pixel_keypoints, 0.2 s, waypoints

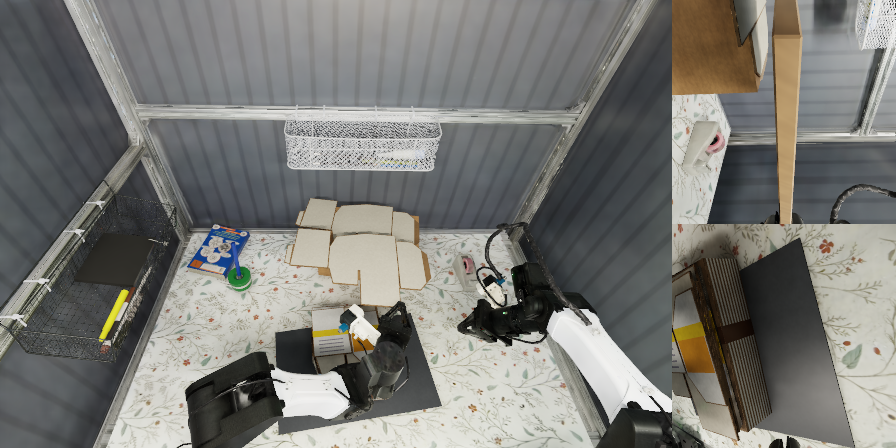R 299 242 788, -55 36 76, 78 54 31, 0. L 146 191 764, 36 -64 68, 6 -71 -70, 3. Camera 902, 0 -69 -72

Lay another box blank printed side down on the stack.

R674643500624651500629657500 L551739429563652437562657433
